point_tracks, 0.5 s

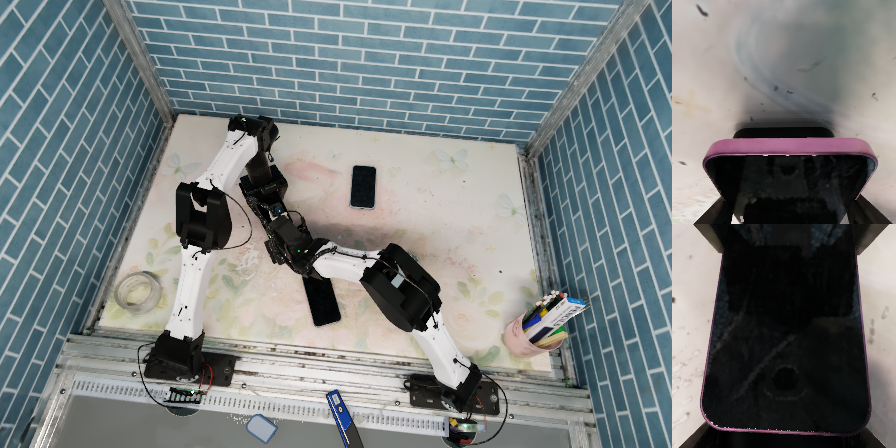R -140 39 1088, -35 -19 92, 88 -42 24, 75. L -185 -63 1102, 9 63 77, 90 -39 21, 71. Camera 988, 2 -48 -88
0: (295.6, 249.5, 0.977)
1: (268.4, 246.0, 1.076)
2: (300.1, 231.0, 1.099)
10: (258.1, 169.1, 1.009)
11: (284.0, 194.9, 1.111)
12: (253.0, 207.3, 1.092)

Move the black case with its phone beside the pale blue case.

0: (295.6, 249.4, 0.977)
1: (269.0, 245.6, 1.077)
2: (299.4, 231.3, 1.099)
10: (258.7, 173.2, 1.017)
11: (282.2, 200.2, 1.117)
12: (254.9, 211.0, 1.099)
